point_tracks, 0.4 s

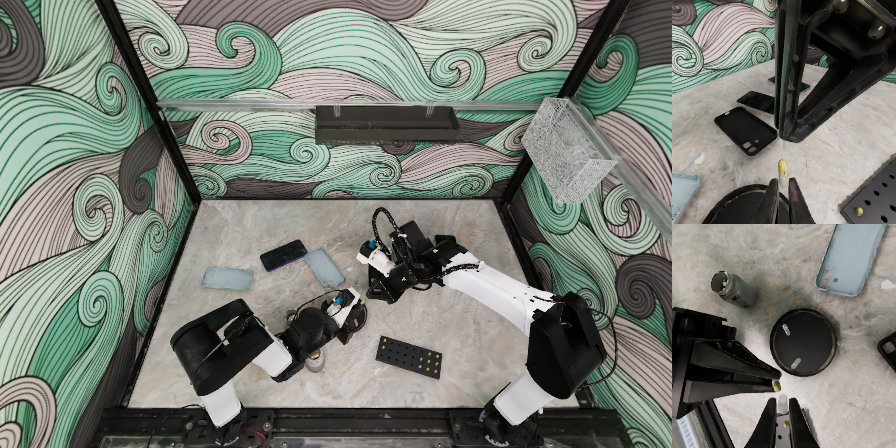R 90 174 841, -59 47 65, 55 -35 76, 10. L 59 211 860, 74 -34 57, 64 59 -48, 9. Camera 908, 0 -64 -77
0: (406.6, 275.3, 0.763)
1: (368.8, 296.1, 0.830)
2: (374.4, 290.2, 0.852)
10: (323.2, 330.8, 0.792)
11: (362.8, 310.2, 0.853)
12: (355.1, 302.1, 0.867)

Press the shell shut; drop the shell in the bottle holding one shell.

0: (405.3, 274.6, 0.763)
1: (366.4, 295.3, 0.826)
2: (371.3, 290.0, 0.848)
10: (323.2, 330.7, 0.792)
11: (362.6, 309.9, 0.854)
12: (355.4, 302.3, 0.867)
